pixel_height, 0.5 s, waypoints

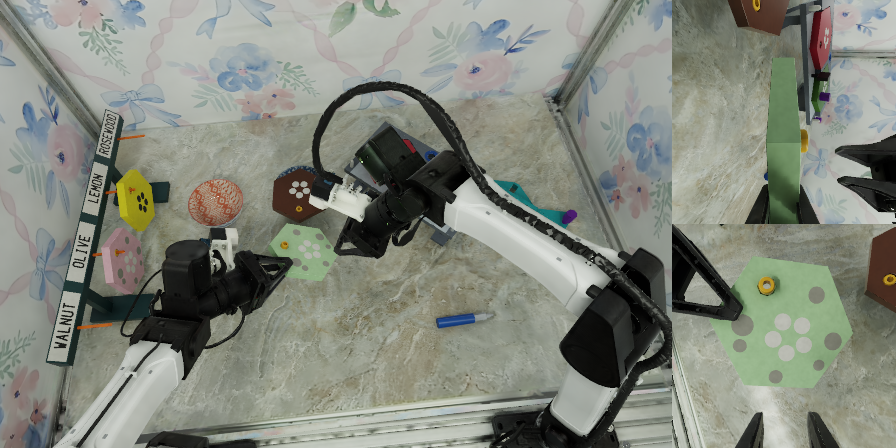R -1 667 314, -58 81 -4, 32 28 91, 28. L -106 697 286, 70 45 56, 36 -89 26, 15. Camera 853, -2 88 47, 100 2 0

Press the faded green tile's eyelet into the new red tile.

R300221207495518524499 L284266155500500500485
